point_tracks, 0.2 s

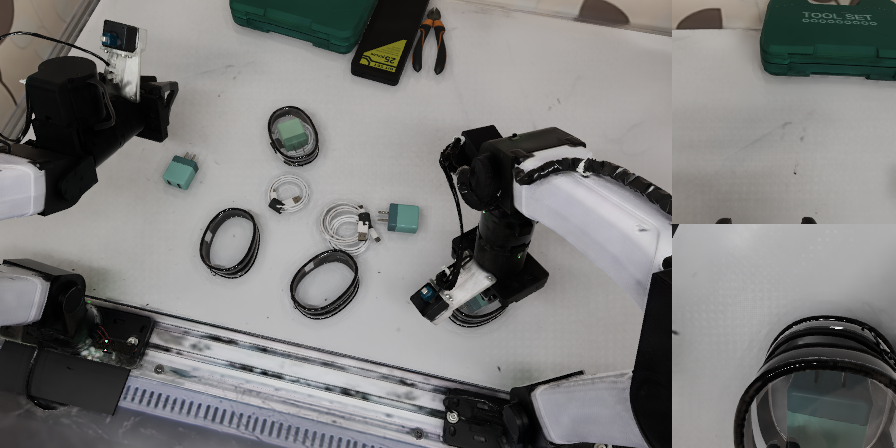R 204 93 669, 13 61 78, -47 -65 59, 0. L -252 -198 733, 28 -60 75, 95 26 -14, 27. Camera 698, 0 -43 -90
0: (502.4, 241.0, 0.576)
1: (496.0, 300.3, 0.663)
2: (486.2, 289.1, 0.675)
10: (110.6, 124.5, 0.643)
11: (176.3, 90.3, 0.730)
12: (146.4, 82.8, 0.736)

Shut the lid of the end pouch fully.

0: (503.9, 243.6, 0.579)
1: (495.4, 298.9, 0.670)
2: (485.5, 287.6, 0.681)
10: (110.8, 124.4, 0.643)
11: (176.5, 90.2, 0.730)
12: (146.2, 82.7, 0.736)
